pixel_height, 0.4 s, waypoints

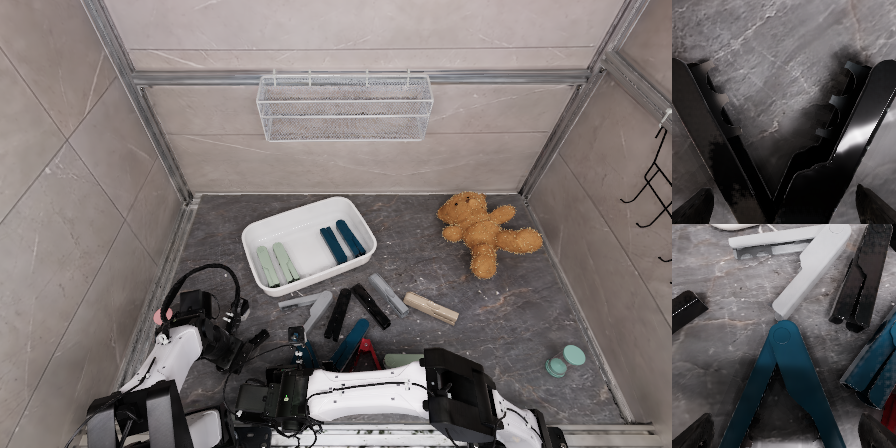R -77 803 250, -3 77 64, 100 -2 8, 89. L -259 851 307, 12 97 22, 91 -2 -41, 87. Camera 879, 0 77 64, 100 1 0

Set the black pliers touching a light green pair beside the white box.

R303369076500500500499 L232349023503500501501
